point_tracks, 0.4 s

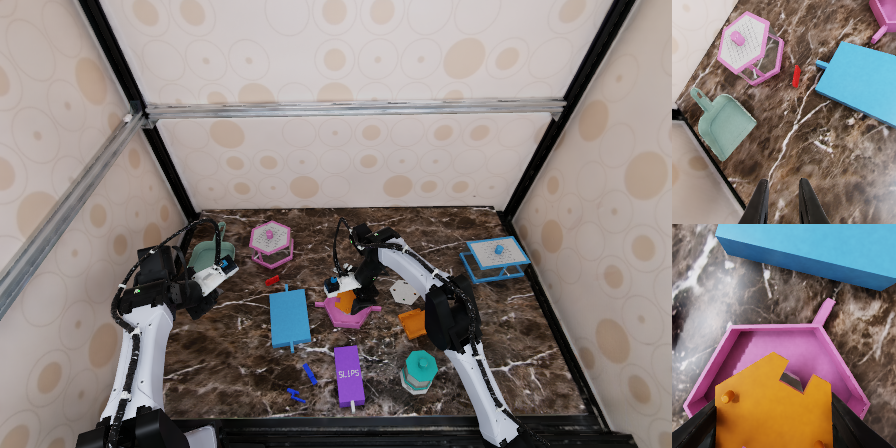R 34 220 969, -43 75 49, -42 -65 63, 71. L -292 157 819, 23 8 97, 61 76 -20, 20. Camera 907, -1 -67 -74
0: (368.2, 272.2, 0.910)
1: (355.4, 314.0, 0.941)
2: (341.2, 288.6, 0.998)
10: (181.8, 295.2, 0.703)
11: (219.6, 295.5, 0.815)
12: (210.7, 282.3, 0.823)

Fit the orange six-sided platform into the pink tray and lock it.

0: (368.6, 270.8, 0.907)
1: (351.6, 306.3, 0.952)
2: (343.8, 291.9, 0.983)
10: (181.8, 295.3, 0.702)
11: (219.6, 295.4, 0.815)
12: (210.8, 282.3, 0.823)
